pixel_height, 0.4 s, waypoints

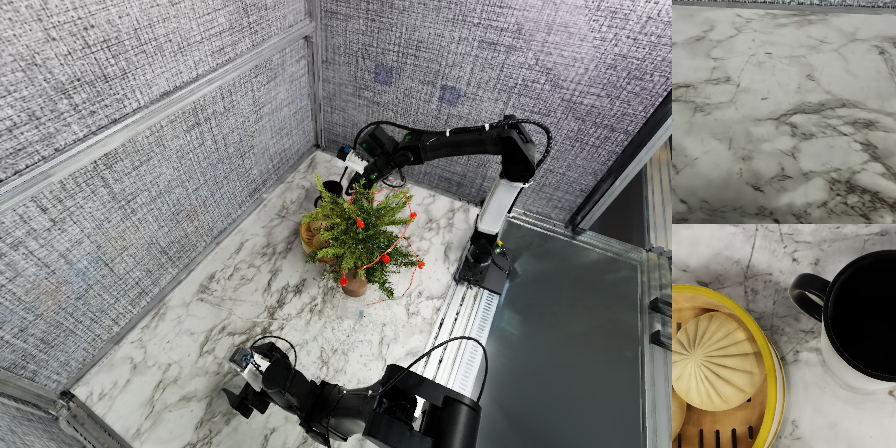R 43 698 750, -61 77 16, 38 11 92, 26. L -207 762 238, -82 39 42, 45 -1 89, 94. Camera 864, 0 75 66, 100 0 0

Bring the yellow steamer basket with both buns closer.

R337209087493508488499
